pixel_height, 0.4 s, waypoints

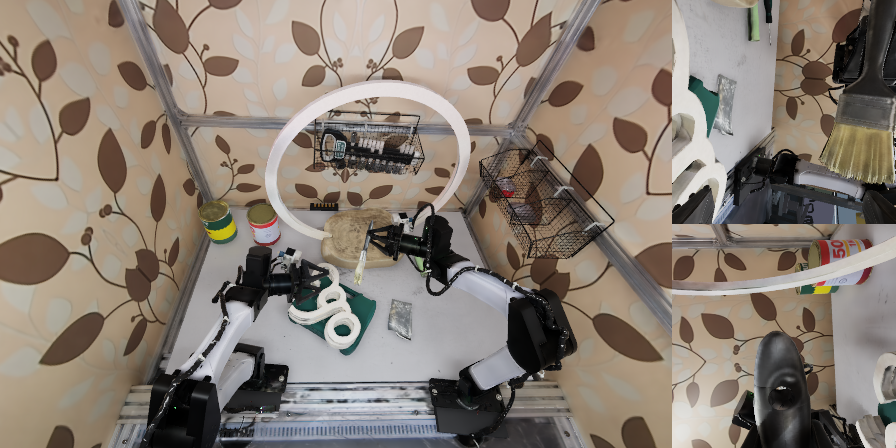R 132 638 513, -93 13 35, 11 99 -6, 25. L -15 693 387, 94 25 22, 24 -97 9, 84. Camera 909, 3 75 66, 100 -4 0

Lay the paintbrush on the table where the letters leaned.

R358247247503472513490 L338273255508522473501
